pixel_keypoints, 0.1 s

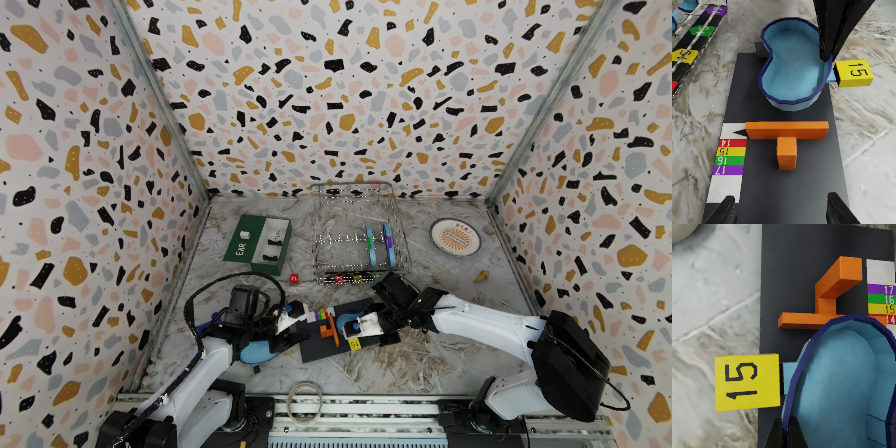R 75 294 790, -55 55 63, -26 -83 49, 3. L -87 272 776, 80 17 57, 27 74 -62, 49. Camera 870, 2 -64 -77

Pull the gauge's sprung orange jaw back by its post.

R558639501528664509527655503 L423660513469676512465643506
